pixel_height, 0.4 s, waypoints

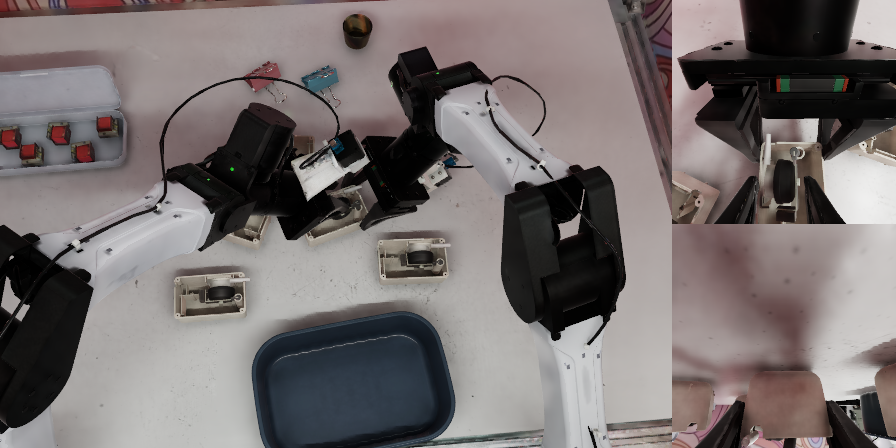R 52 840 371, -54 81 -24, 40 -1 -92, 56. L 16 807 367, 67 69 27, 39 -1 -92, 32. Camera 878, 2 93 38, 100 -2 0

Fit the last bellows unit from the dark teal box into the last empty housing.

R359204037500499500493 L335197069500501500468
